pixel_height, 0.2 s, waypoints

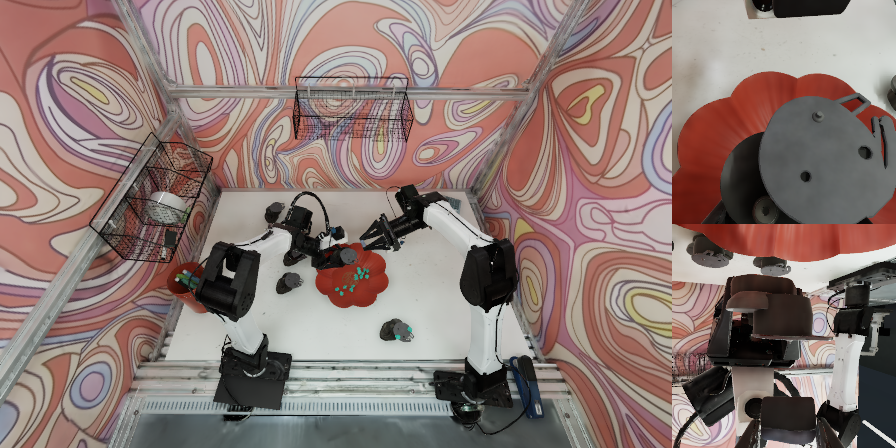R 88 689 462, -89 38 -25, 28 3 -96, 30. L 12 775 463, 83 56 -1, 4 -7 -100, 55. Camera 895, 0 79 61, 100 0 0

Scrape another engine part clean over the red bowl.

R367244193499500498470 L340257119500500501460
